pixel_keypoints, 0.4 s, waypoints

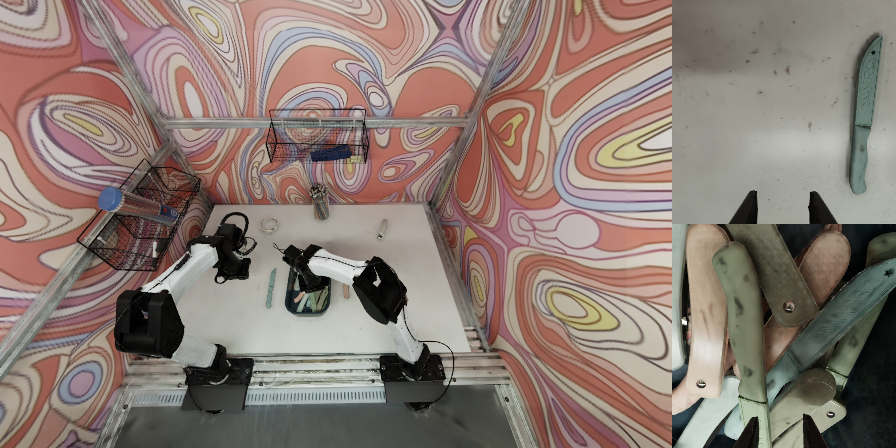R -78 242 891, 1 56 83, 97 -19 12, 25. L -342 191 866, 1 53 84, 100 -1 0, 28. Camera 896, -1 -64 -77

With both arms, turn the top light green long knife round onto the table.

R476581530469599524482596530 L395558500413577500402577500
